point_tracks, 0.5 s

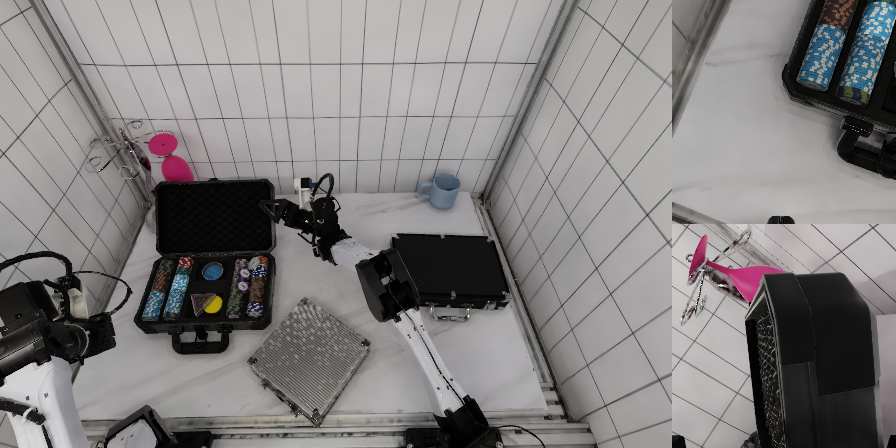R -185 -48 1016, -91 -35 23, 21 9 97, 92. L -458 215 693, -20 19 96, 92 -29 25, 0. Camera 881, -1 -65 -76
0: (308.4, 221.8, 0.989)
1: (262.9, 204.1, 0.962)
2: (278.0, 209.6, 1.071)
10: (67.1, 343.1, 0.578)
11: (105.4, 333.1, 0.696)
12: (94.2, 336.9, 0.691)

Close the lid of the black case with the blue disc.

0: (302.7, 224.7, 1.009)
1: (257.7, 207.9, 0.982)
2: (273.2, 213.4, 1.092)
